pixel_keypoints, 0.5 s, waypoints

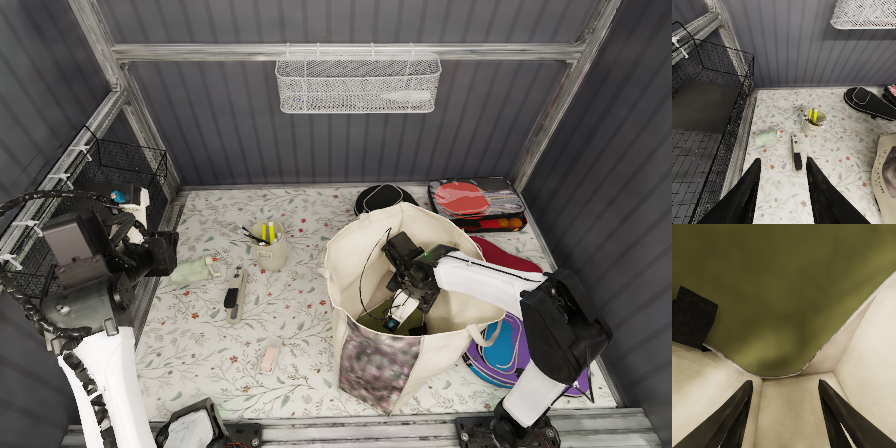R 187 177 910, 7 37 93, -82 -51 26, 69. L -314 25 640, -2 -32 95, 100 -2 1, 45. Camera 865, 0 -64 -77

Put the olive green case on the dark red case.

R580585515596620504557583518 L289565500346520500306521500
